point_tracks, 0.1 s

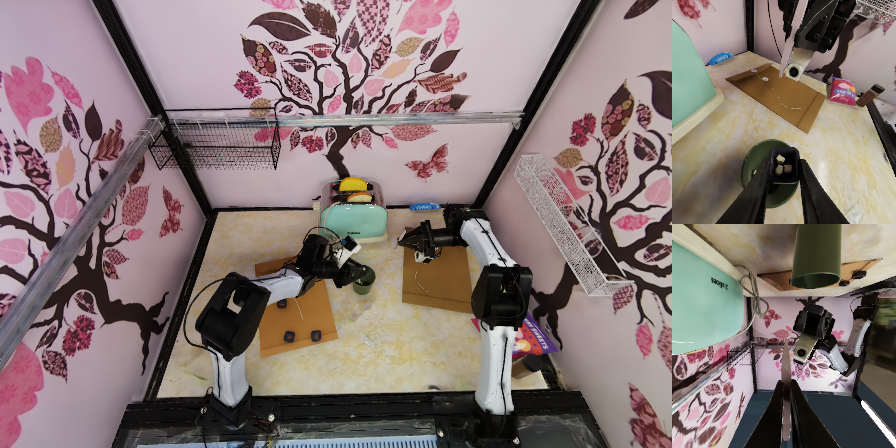R 205 53 876, -98 11 19, -4 76 -65, 9. L 74 145 898, 89 8 45, 35 53 -78, 30. Camera 907, 0 -65 -76
0: (443.1, 237.4, 0.854)
1: (401.9, 237.5, 0.886)
2: (402.9, 245.0, 0.867)
10: (325.0, 269.4, 0.844)
11: (362.7, 275.0, 0.878)
12: (356.3, 264.7, 0.917)

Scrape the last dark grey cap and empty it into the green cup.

0: (443.1, 237.6, 0.854)
1: (402.1, 238.8, 0.883)
2: (402.8, 244.0, 0.870)
10: (325.0, 269.4, 0.844)
11: (362.0, 273.8, 0.882)
12: (356.9, 265.7, 0.913)
